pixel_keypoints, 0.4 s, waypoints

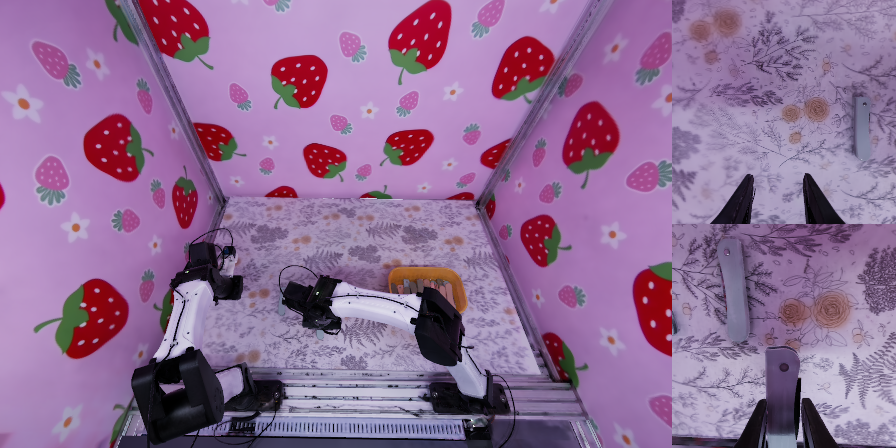R -44 288 817, -6 45 89, 100 7 3, 23. L -310 200 829, 2 31 95, 100 1 -2, 34. Camera 895, 0 -63 -78

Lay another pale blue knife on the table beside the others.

R467651523468657521475659519 L382592500408598500390598500
